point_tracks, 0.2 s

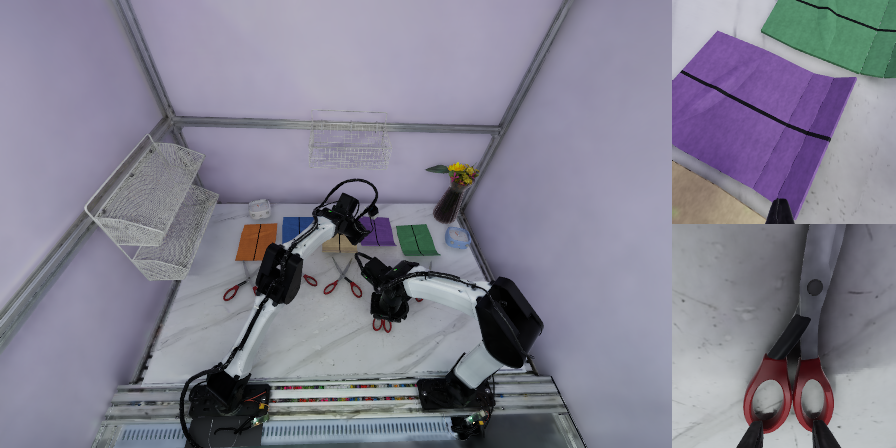R 149 290 855, -4 66 75, 99 15 -8, 25. L 104 40 1028, 57 26 78, 49 66 -57, 0. Camera 867, 4 -67 -74
0: (391.3, 299.7, 0.766)
1: (376.7, 316.0, 0.857)
2: (391.2, 318.5, 0.854)
10: (346.6, 226.7, 0.934)
11: (365.3, 236.6, 1.022)
12: (362.4, 233.0, 1.034)

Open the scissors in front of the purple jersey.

0: (389.7, 302.9, 0.778)
1: (376.2, 319.5, 0.869)
2: (390.6, 321.9, 0.864)
10: (346.8, 226.6, 0.932)
11: (365.6, 236.3, 1.020)
12: (362.7, 232.6, 1.032)
